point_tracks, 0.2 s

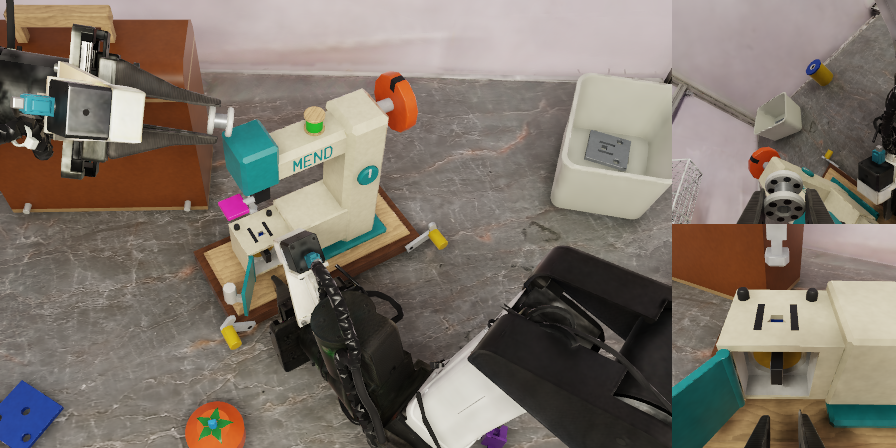R -56 66 727, -50 -49 71, 86 -40 32, 16. L -102 -78 482, 95 10 28, -15 97 18, 21. Camera 681, 4 -59 -81
0: (339.8, 350.5, 0.641)
1: (271.5, 289.8, 0.721)
2: (300.2, 275.8, 0.733)
10: (22.1, 93.5, 0.448)
11: (195.2, 145.9, 0.486)
12: (201.6, 90.5, 0.479)

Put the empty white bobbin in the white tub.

0: (346.7, 358.5, 0.623)
1: (275.5, 291.6, 0.700)
2: (304.9, 277.7, 0.712)
10: (22.4, 93.4, 0.448)
11: (196.2, 139.1, 0.485)
12: (200.9, 97.5, 0.479)
